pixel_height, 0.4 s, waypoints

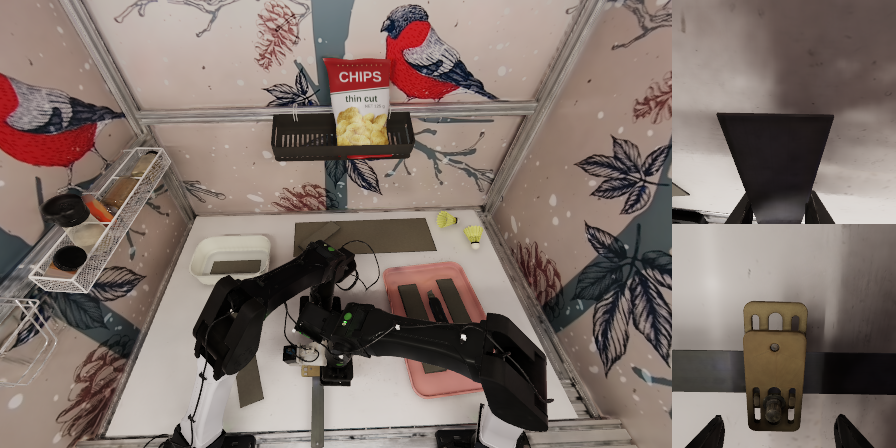R -19 738 223, -19 98 3, -3 -4 100, 62. L -51 748 315, -9 96 -26, 99 10 3, 27. Camera 811, -1 73 68, 100 1 0

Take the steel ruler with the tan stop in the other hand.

R333368063499501495501 L319329064500500500486
